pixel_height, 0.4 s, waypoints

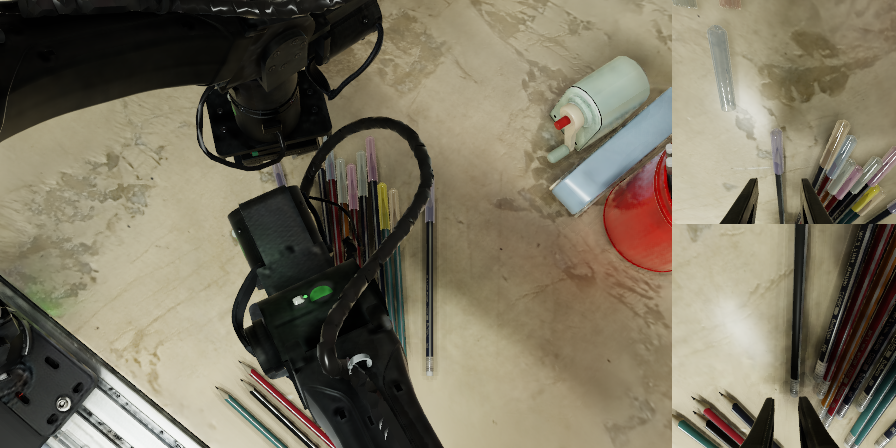R -16 724 73, -3 100 9, 96 1 29, 19. L -56 710 241, 1 100 -9, 97 1 24, 29. Camera 756, 0 97 23, 100 0 0

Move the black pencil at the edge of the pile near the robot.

R315326026499503501501 L276155041500498499501
